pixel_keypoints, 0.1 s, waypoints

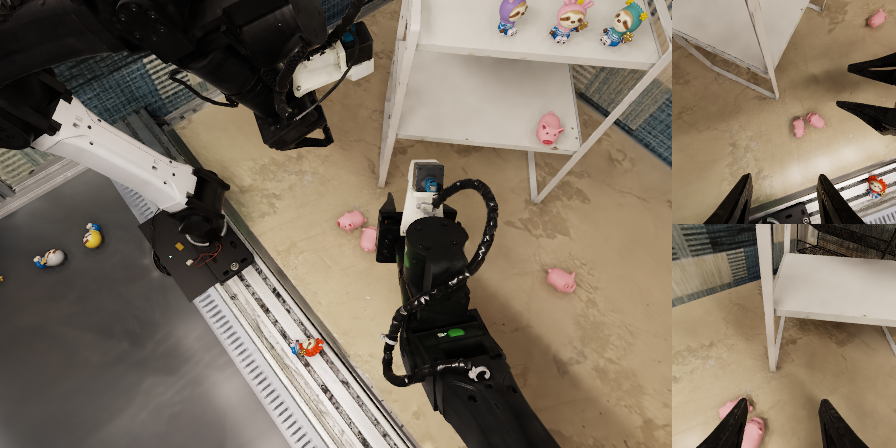R 104 -31 606, 2 -68 73, 100 1 -1, 53. L -23 -124 537, 50 19 84, 33 86 -40, 44. Camera 700, 0 -42 -91

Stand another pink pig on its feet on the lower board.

R562608564530508551582511552 L419283500490381500474324500
